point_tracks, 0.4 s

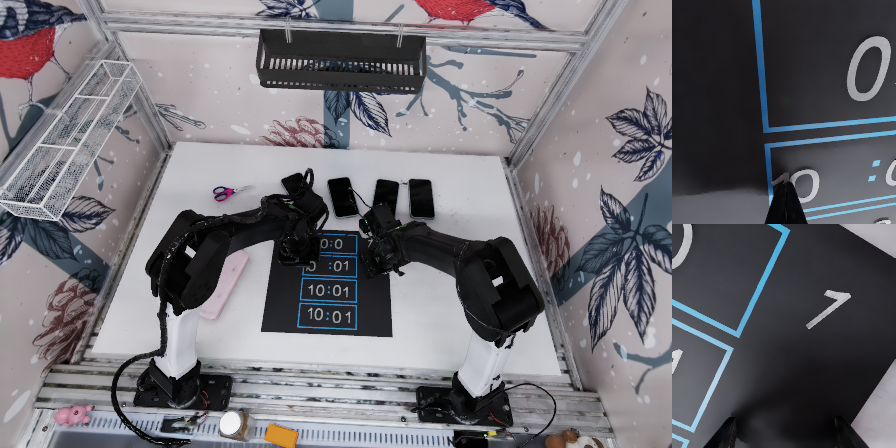R 108 112 955, -13 34 93, 90 -35 25, 63. L -80 106 954, 12 51 85, 99 -3 -12, 0. Camera 872, 2 -55 -83
0: (388.4, 254.4, 0.843)
1: (362.6, 271.9, 0.945)
2: (389.7, 260.2, 0.966)
10: (296.4, 242.4, 0.852)
11: (309.7, 263.6, 0.953)
12: (302.4, 263.7, 0.955)

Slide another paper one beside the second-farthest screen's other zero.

0: (388.3, 261.0, 0.856)
1: (364.1, 280.4, 0.955)
2: (391.3, 268.7, 0.976)
10: (304.6, 243.9, 0.860)
11: (316.8, 265.4, 0.960)
12: (309.5, 265.6, 0.962)
